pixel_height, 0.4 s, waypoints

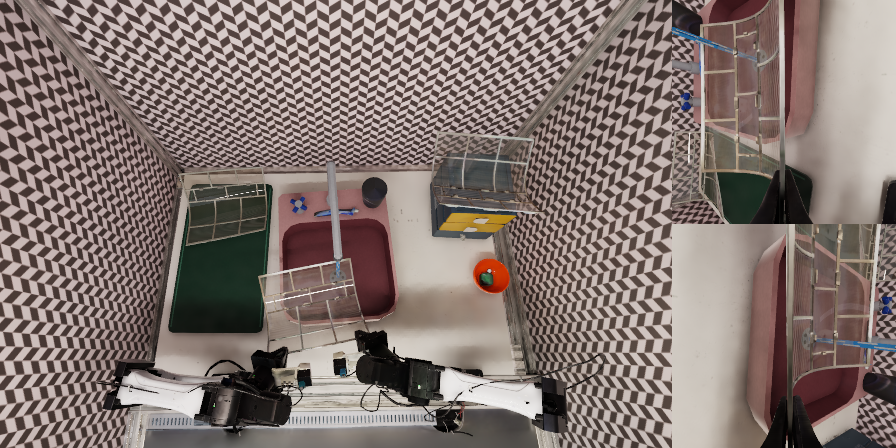R 58 977 42, -45 72 53, -12 -63 76, 1. L -140 964 2, 35 71 61, 12 61 -78, 2. Camera 1150, 0 94 35, 100 0 0

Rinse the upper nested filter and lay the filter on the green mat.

R359335173500500499550 L284352186499500499498
